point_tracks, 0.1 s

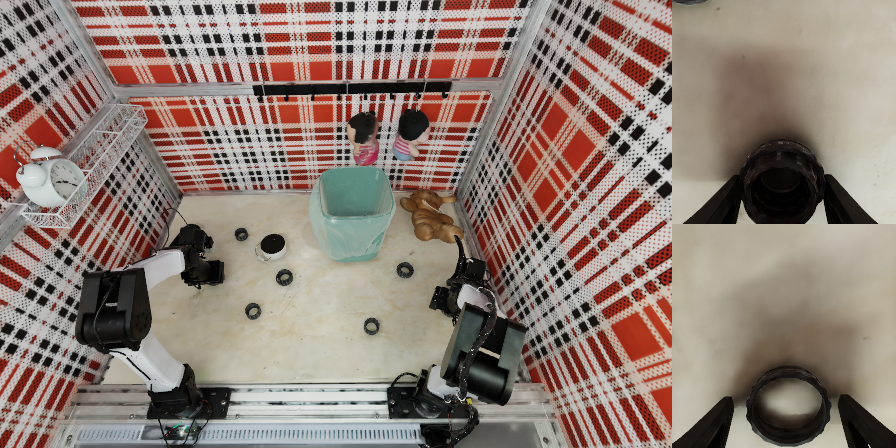R 347 256 911, 13 41 90, 91 31 -27, 80. L -403 177 986, -1 39 92, 100 -7 4, 55. Camera 890, -2 -63 -78
0: (460.0, 301.7, 0.802)
1: (433.9, 302.3, 0.924)
2: (467.3, 314.9, 0.897)
10: (197.9, 268.9, 0.876)
11: (224.8, 277.2, 0.988)
12: (201.5, 279.0, 0.985)

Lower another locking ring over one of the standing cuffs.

0: (460.0, 301.7, 0.802)
1: (433.9, 302.3, 0.924)
2: (467.4, 314.9, 0.897)
10: (198.0, 268.5, 0.876)
11: (228.6, 276.9, 0.988)
12: (197.7, 279.2, 0.984)
